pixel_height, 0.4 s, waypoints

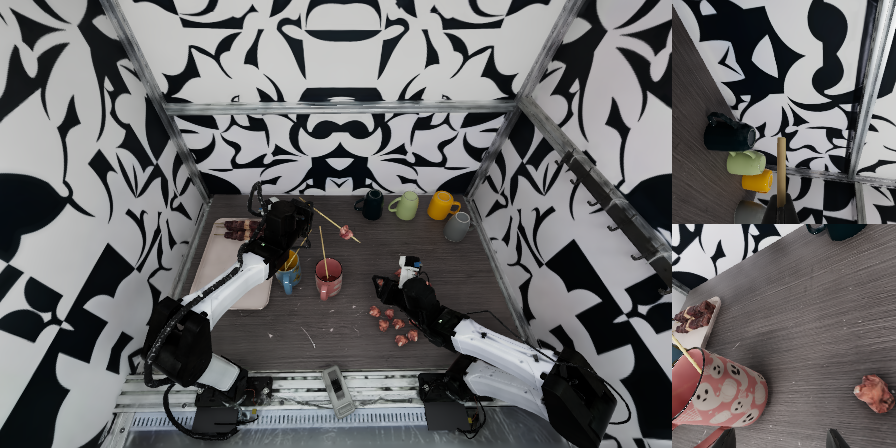R 149 777 399, -44 46 77, 83 55 14, 52. L -71 628 569, 32 25 91, 18 -96 21, 3. Camera 909, 1 78 62, 100 -1 0

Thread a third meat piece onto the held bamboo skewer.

R383280085481487470499 L308205280500499500497
